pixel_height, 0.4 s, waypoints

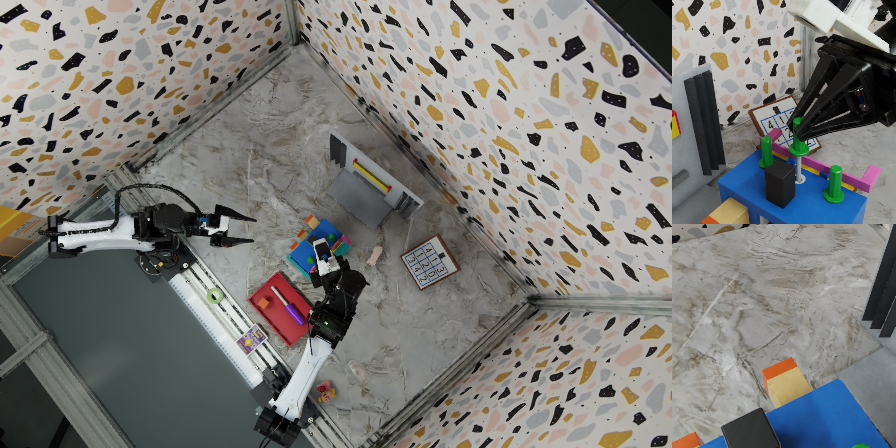R -36 1229 129, -31 46 83, 94 1 34, 10. L -214 1173 169, 99 6 -11, -11 0 -99, 47. Camera 1508, 0 99 16, 100 0 0

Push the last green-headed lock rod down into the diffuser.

R322249267501500499490 L250230334500500500501
